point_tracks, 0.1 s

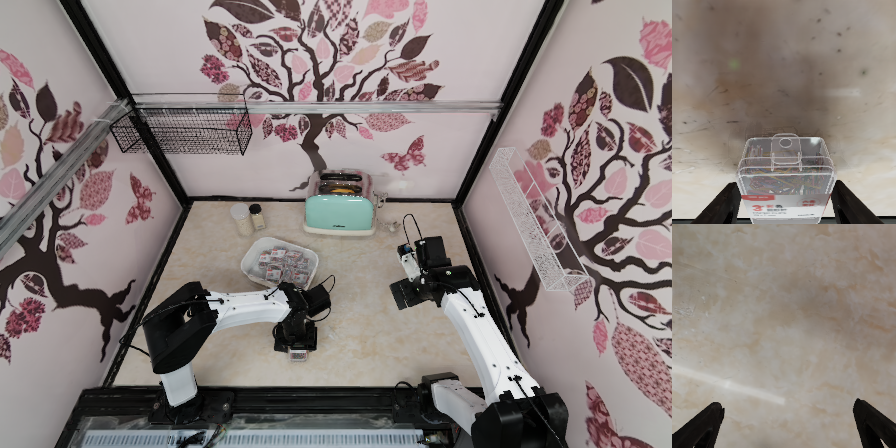R 208 179 789, -5 28 96, 93 -32 15, 93. L -108 358 830, 0 76 65, 100 -1 0, 62. Camera 890, 0 -64 -77
0: (427.9, 286.1, 0.675)
1: (393.5, 297.0, 0.781)
2: (430.5, 282.2, 0.798)
10: (294.3, 326.3, 0.753)
11: (312.6, 348.6, 0.831)
12: (284.0, 348.9, 0.830)

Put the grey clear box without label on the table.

0: (427.9, 286.1, 0.675)
1: (393.4, 297.1, 0.781)
2: (430.6, 282.2, 0.798)
10: (291.6, 324.4, 0.738)
11: (309.2, 348.6, 0.814)
12: (279.8, 348.1, 0.813)
